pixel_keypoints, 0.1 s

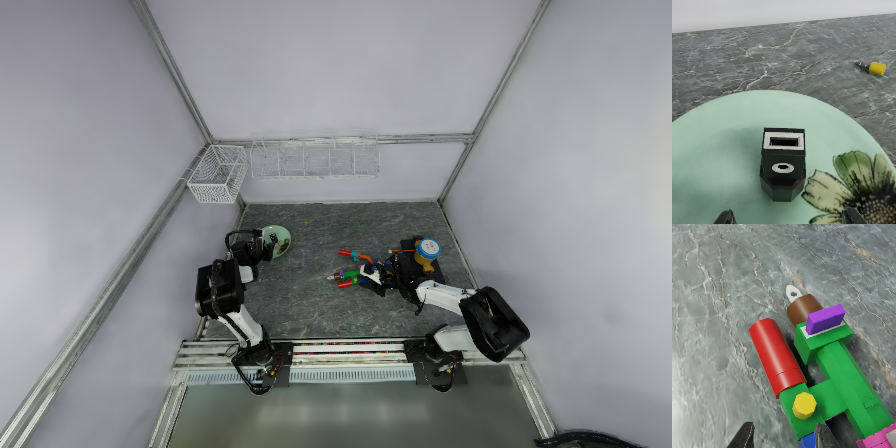R 110 235 854, -82 15 55, 24 -77 58, 29. L -318 90 980, 20 -44 87, 98 15 -15, 48. Camera 889, -1 -62 -78

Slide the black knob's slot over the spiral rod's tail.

R555585500526596496528575504 L418547498439525494426521494
